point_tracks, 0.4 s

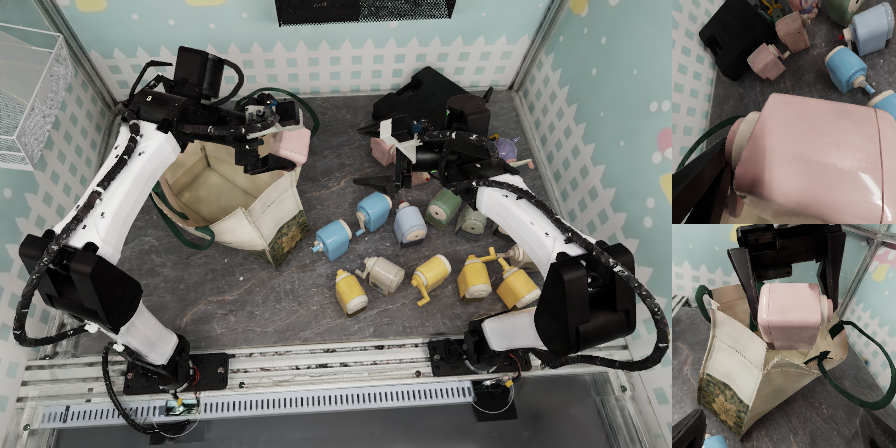R 48 -122 744, -98 -3 19, 8 -96 26, 91. L -85 -147 743, 78 7 63, 2 99 -14, 79. Camera 873, 0 -49 -87
0: (431.2, 155.9, 0.722)
1: (360.7, 184.8, 0.730)
2: (364.7, 128.0, 0.758)
10: (225.5, 127.2, 0.668)
11: (288.7, 168.9, 0.736)
12: (288.4, 115.6, 0.750)

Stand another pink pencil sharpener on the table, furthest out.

0: (431.2, 156.0, 0.722)
1: (360.7, 184.7, 0.730)
2: (364.6, 128.1, 0.758)
10: (242.9, 125.4, 0.664)
11: (309.6, 157.5, 0.716)
12: (310.4, 126.3, 0.729)
